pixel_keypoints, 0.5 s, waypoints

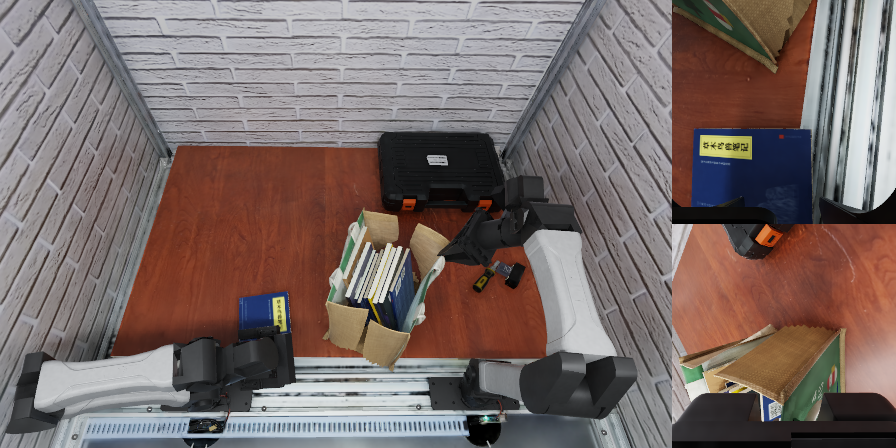R 234 69 785, -47 16 87, 67 70 23, 11. L -177 300 837, 37 16 92, 13 97 -22, 72. Camera 928, 1 -54 -84

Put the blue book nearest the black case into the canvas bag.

R654539500605543502610552498 L392709508427721509423664505
